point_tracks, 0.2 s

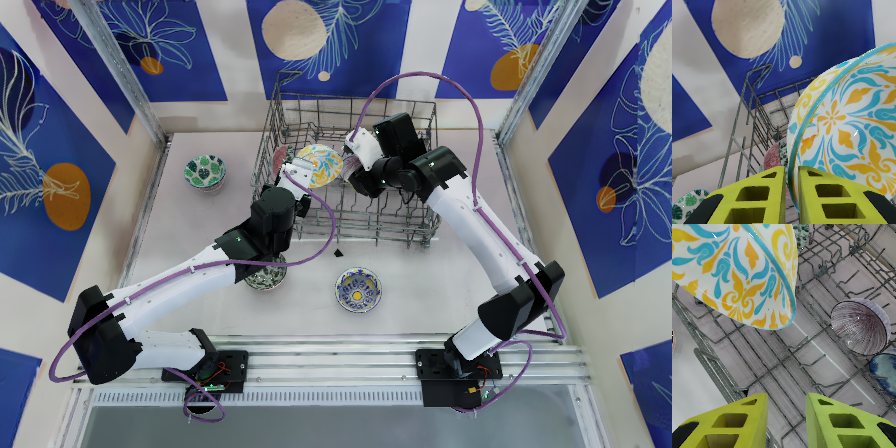R 51 -107 818, -45 -7 89, 68 -67 30, 18. L -94 -113 801, 10 -77 63, 94 29 20, 4. Camera 960, -1 -51 -86
0: (390.7, 172.8, 0.711)
1: (353.4, 181.3, 0.813)
2: (364.8, 170.5, 0.824)
10: (281.9, 213.7, 0.726)
11: (297.9, 173.7, 0.804)
12: (287.3, 170.2, 0.799)

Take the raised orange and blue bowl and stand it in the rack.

0: (384.1, 167.4, 0.719)
1: (345.6, 180.9, 0.818)
2: (363.6, 164.4, 0.836)
10: (281.9, 213.7, 0.726)
11: (297.0, 173.4, 0.803)
12: (288.1, 170.5, 0.799)
